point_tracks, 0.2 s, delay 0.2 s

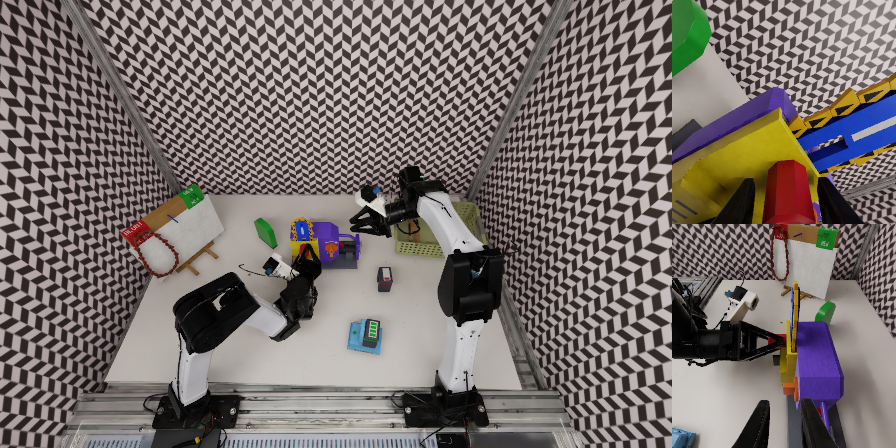R 52 3 819, -91 28 31, -2 -77 63, 24. L -92 83 892, -3 -77 64, 49 -57 -66, 43. Camera 878, 0 -63 -78
0: (397.8, 212.3, 0.782)
1: (355.5, 231.3, 0.806)
2: (354.6, 218.9, 0.833)
10: (303.2, 288.6, 0.815)
11: (309.5, 246.5, 0.871)
12: (300.6, 257.2, 0.912)

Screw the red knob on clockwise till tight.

0: (397.8, 212.2, 0.782)
1: (355.4, 231.3, 0.806)
2: (354.5, 218.8, 0.834)
10: (302.9, 288.6, 0.815)
11: (307.9, 246.4, 0.870)
12: (301.6, 257.2, 0.913)
